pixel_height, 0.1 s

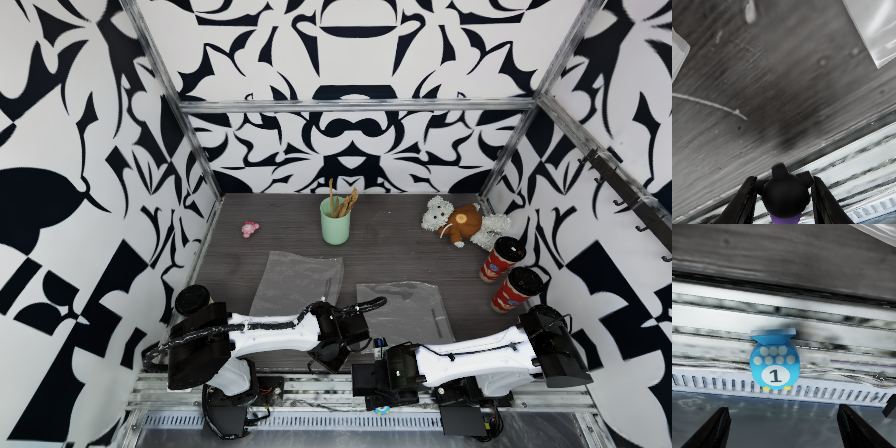R 123 825 109, -1 100 -5, 99 1 14, 71. L -23 849 202, 1 100 0, 81 -1 -59, 36. Camera 895, 0 78 62, 100 0 0

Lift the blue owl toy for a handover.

R383395069505501500501 L329359046500500500488
